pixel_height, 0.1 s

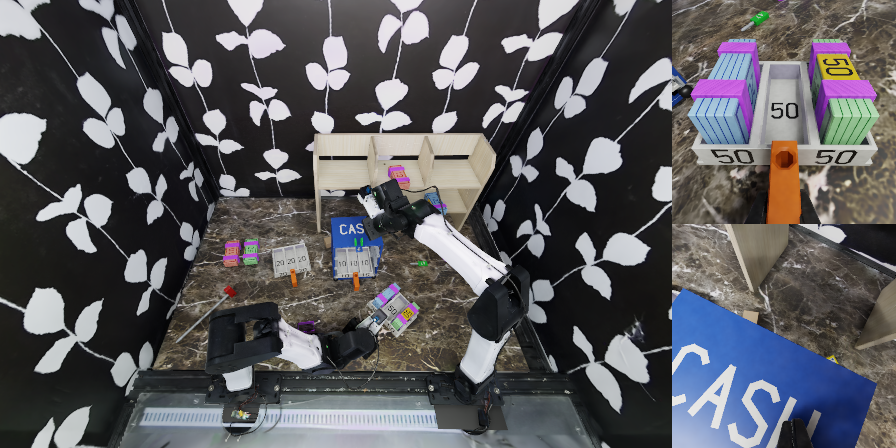R 108 662 542, -31 80 52, 86 0 51, 2. L 123 835 293, 62 51 60, 65 11 -76, 16. Camera 883, 1 77 64, 100 -1 0

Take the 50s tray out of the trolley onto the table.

R369228215497500499501 L385327073499524488484
